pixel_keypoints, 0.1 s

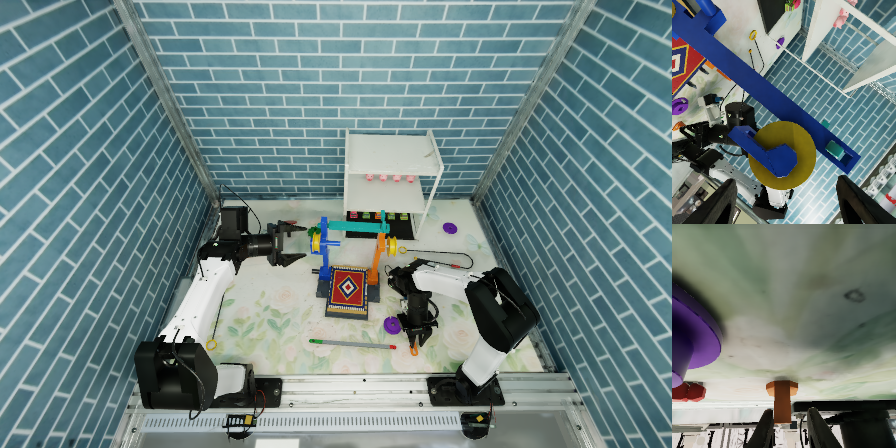R 239 355 823, 7 94 33, 99 -10 7, 25. L -92 49 750, 89 -4 44, 5 -98 -19, 70. Camera 892, 0 -63 -78

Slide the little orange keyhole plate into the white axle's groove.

R580627505571677508583675508 L422532500
